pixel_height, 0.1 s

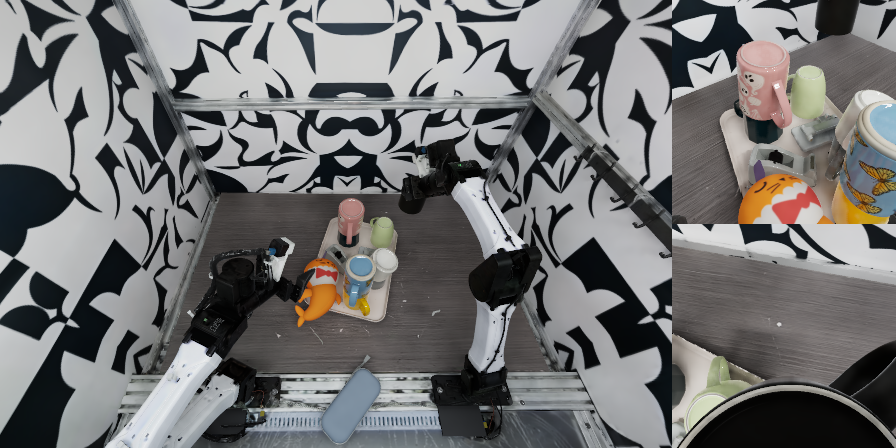R 257 632 647, -15 79 59, 97 1 23, 81. L -94 618 371, 58 31 75, 79 1 -62, 93. Camera 885, 1 78 63, 100 -1 0

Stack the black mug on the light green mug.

R399194246496494498459 L297262268500500500501
